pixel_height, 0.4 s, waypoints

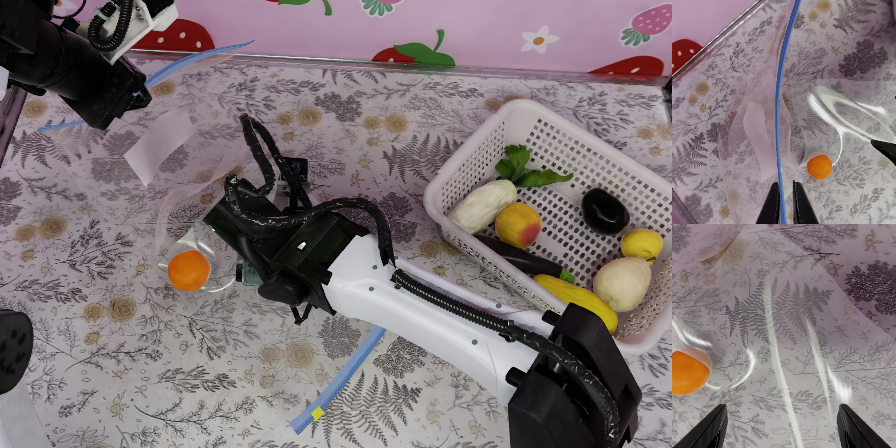R -52 717 346, -12 85 51, 99 14 1, 70. L -204 527 440, 32 86 39, 72 5 -69, 8. Camera 839, 2 88 48, 100 -2 0

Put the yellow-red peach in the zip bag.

R395224158491488499503 L137096312500500500492
